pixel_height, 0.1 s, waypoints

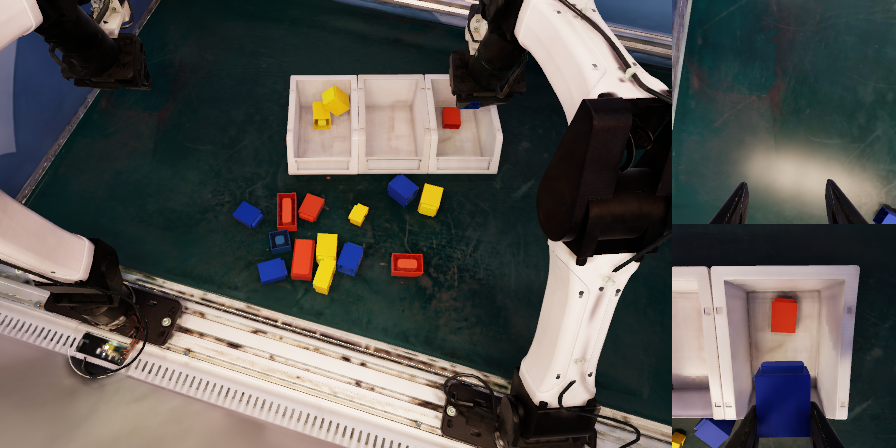R 215 570 501, 0 97 24, 100 0 0, 31. L -331 545 518, 2 94 33, 100 -1 -3, 53. Camera 699, -1 90 44, 100 1 0

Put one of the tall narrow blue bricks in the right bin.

R464126074492500500469 L129083153500500501499
